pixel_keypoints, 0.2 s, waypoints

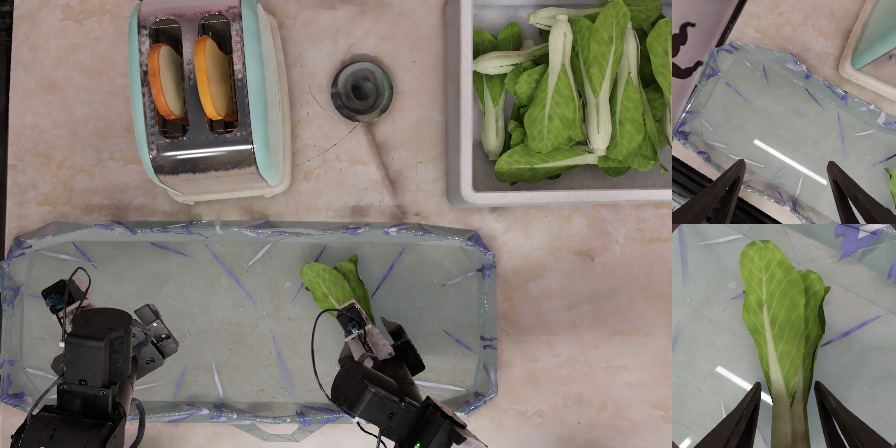R 47 164 927, -23 -43 87, 86 -51 -2, 57. L -274 137 811, -18 -31 94, 86 -51 0, 88. Camera 953, -3 -4 -100

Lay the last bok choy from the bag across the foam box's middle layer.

R555741509510683508550646509 L274734501326626501252691500
